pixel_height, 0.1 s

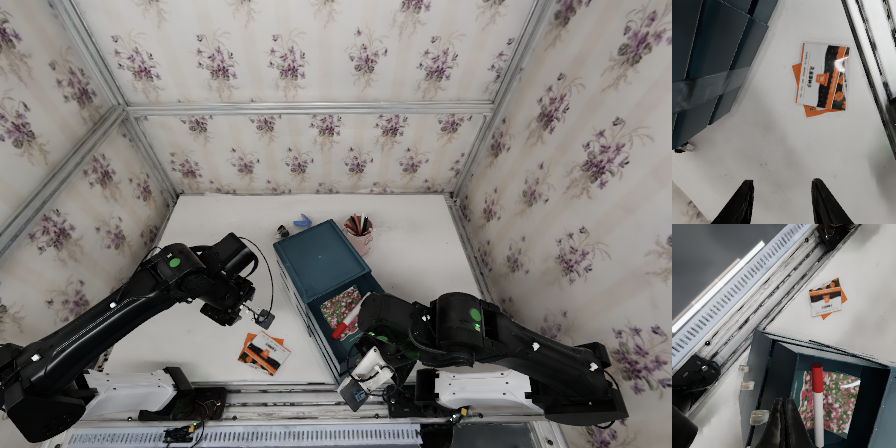R 54 603 169, -46 89 4, -65 -37 67, 0. L -214 653 301, 14 97 18, -47 22 -85, 38. Camera 866, 0 76 65, 100 0 0

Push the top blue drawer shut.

R373367243506522498500 L245313197498467494501
